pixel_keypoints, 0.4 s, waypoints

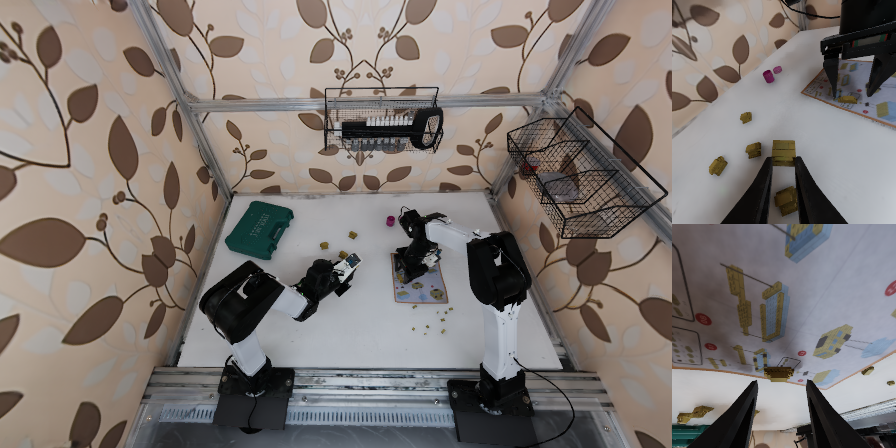R 223 172 949, -21 71 67, 35 69 -63, 50. L 45 142 916, 60 -27 75, 63 75 -23, 24. Camera 881, -4 -63 -78

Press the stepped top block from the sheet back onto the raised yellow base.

R580547510562568508569590516 L491589500516569503512561497
